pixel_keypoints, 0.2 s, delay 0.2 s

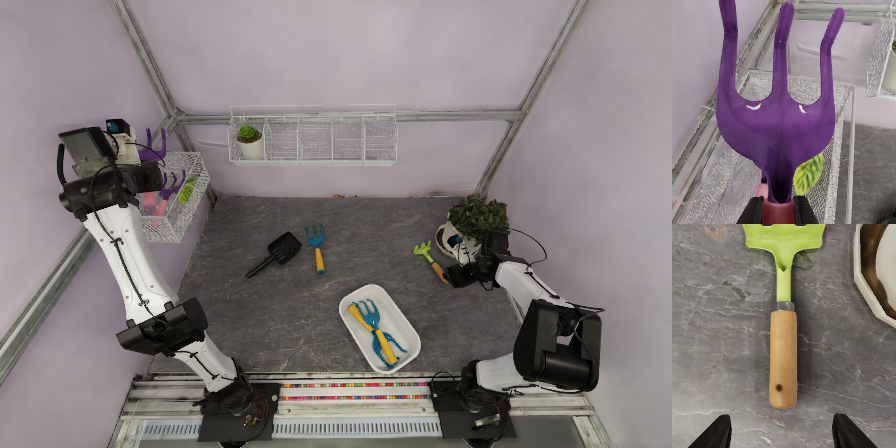R 382 159 893, -19 22 96, 92 -31 25, 58. L -449 -124 652, -25 -33 91, 97 -15 22, 18. Camera 868, 0 -64 -77

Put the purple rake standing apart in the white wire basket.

R642570500606580499627566501 L281421501311398488301398495
